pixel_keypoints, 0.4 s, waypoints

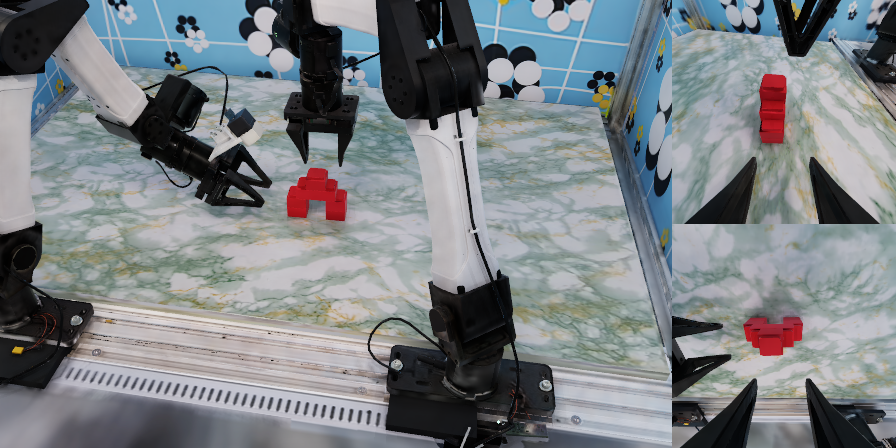R -19 -103 1008, 1 79 62, 99 8 -12, 49. L -124 -54 1075, 88 44 18, -12 57 -81, 53. Camera 687, 0 -77 -63

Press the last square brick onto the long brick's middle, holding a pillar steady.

R486284494463390495511396496 L357383496422451497432410498
